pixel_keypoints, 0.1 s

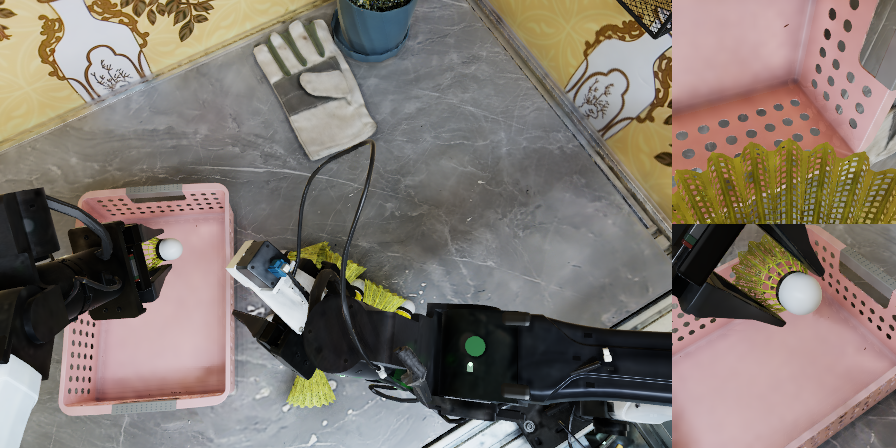R -83 78 544, -79 -19 58, 48 -79 39, 48. L -216 33 613, 31 -21 93, -18 -97 -16, 42. Camera 745, 0 -33 -95

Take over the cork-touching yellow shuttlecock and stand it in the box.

R517653505406638491437563491 L248617488327509464344575472
